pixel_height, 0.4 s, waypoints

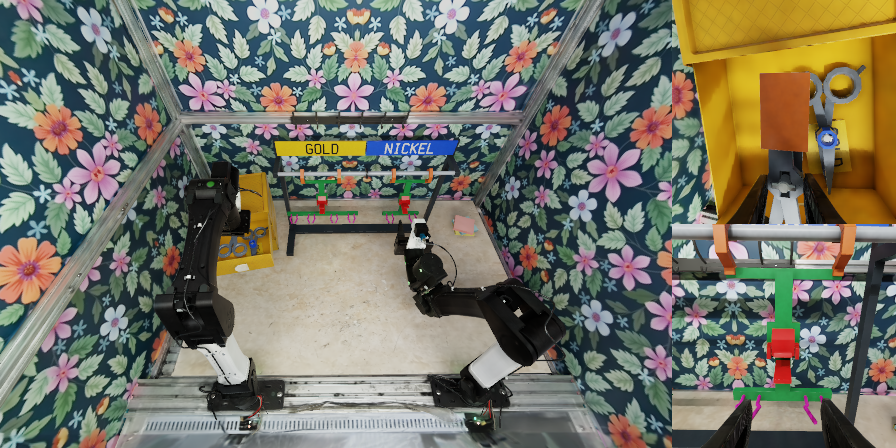R 226 648 531, -2 -16 99, 100 -1 1, 49. L -290 624 481, -18 94 29, 98 16 9, 24. Camera 886, 0 77 63, 100 0 0

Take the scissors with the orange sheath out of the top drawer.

R409224238500500500501 L276243279502546500487
